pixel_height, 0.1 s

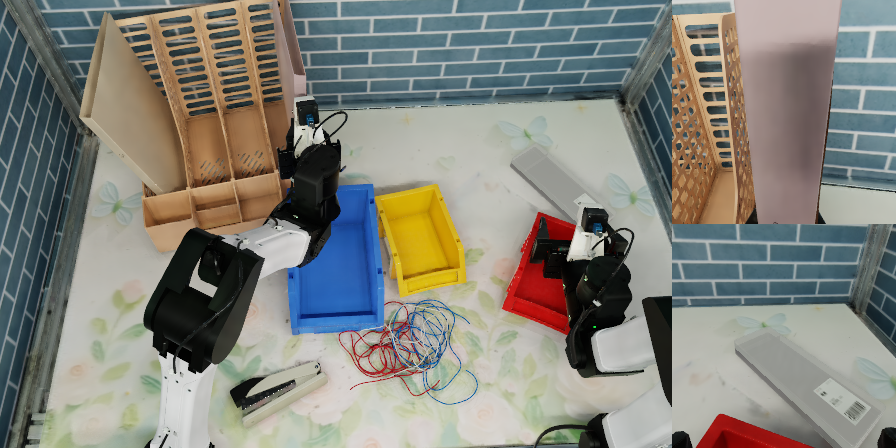R 384 865 522, 12 16 98, 99 -7 -11, 88. L -68 784 676, -20 7 98, 98 4 20, 18. Camera 979, -1 85 52, 100 1 0

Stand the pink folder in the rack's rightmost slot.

R573226114 L298132178499497500482
